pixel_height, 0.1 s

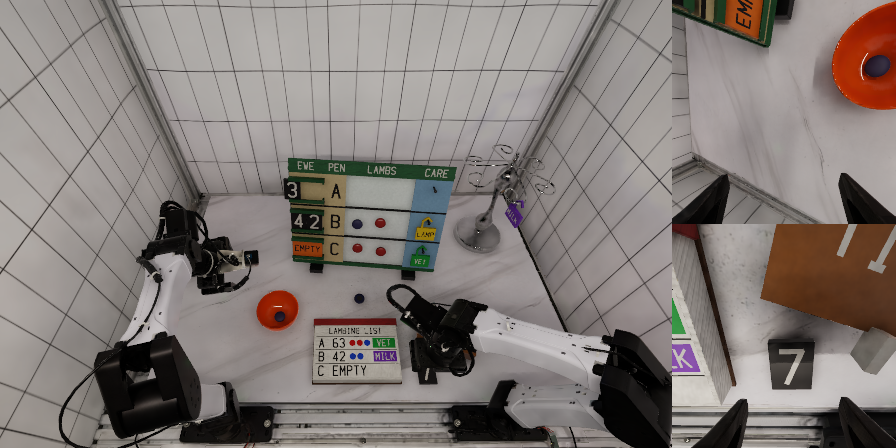R 222 825 257, -1 100 0, 100 1 0, 69. L -272 710 458, 21 87 45, 13 43 -89, 81. Camera 885, 0 76 65, 100 1 0

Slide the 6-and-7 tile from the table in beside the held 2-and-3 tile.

R430366052500499499501 L229268175500500500501
